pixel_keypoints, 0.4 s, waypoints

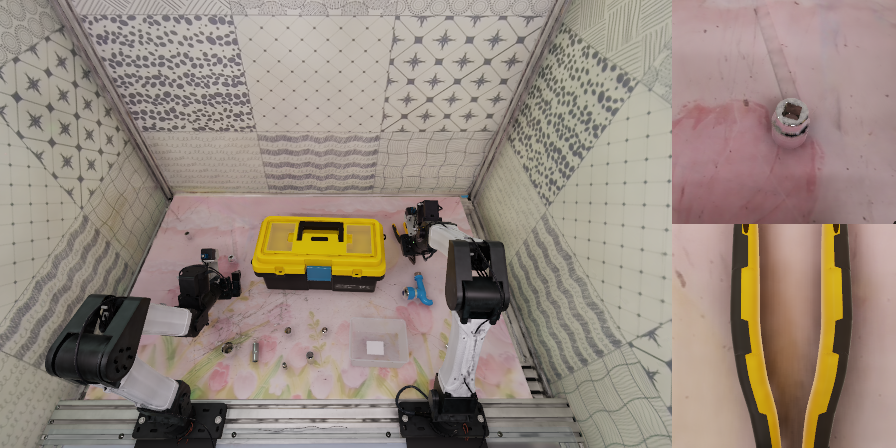R 240 79 1041, -8 23 97, 99 -10 11, 29. L -339 153 957, 1 -30 95, 100 -2 -1, 92. Camera 873, 0 -65 -76

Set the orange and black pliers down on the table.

R587525511572530514577530510 L372606500
